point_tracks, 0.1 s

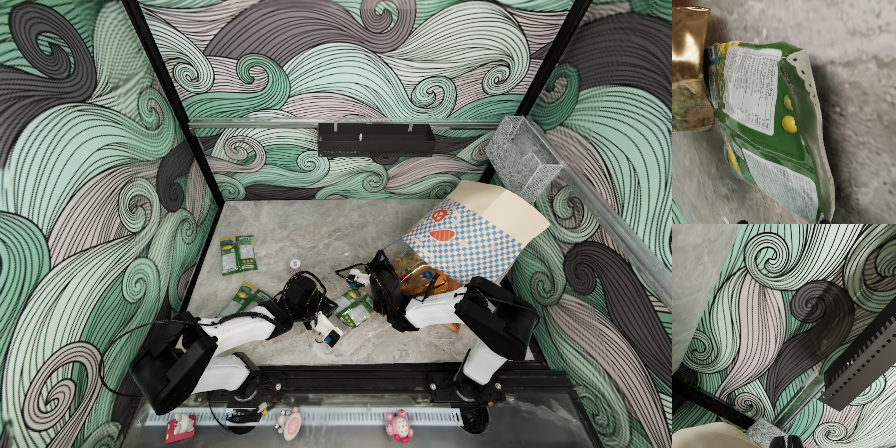R 142 95 866, 9 -68 73, -52 -66 -55, 3. L -13 267 855, 64 19 74, -56 77 29, 29. Camera 887, 0 -65 -76
0: (382.3, 285.6, 0.778)
1: (382.4, 256.0, 0.872)
2: (379.3, 251.6, 0.860)
10: (303.8, 310.9, 0.765)
11: (327.3, 314.5, 0.862)
12: (336.1, 303.7, 0.848)

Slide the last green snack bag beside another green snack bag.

0: (382.4, 285.6, 0.778)
1: (382.3, 255.6, 0.871)
2: (379.6, 251.9, 0.860)
10: (309.5, 309.7, 0.767)
11: (334.9, 310.6, 0.861)
12: (343.3, 300.4, 0.841)
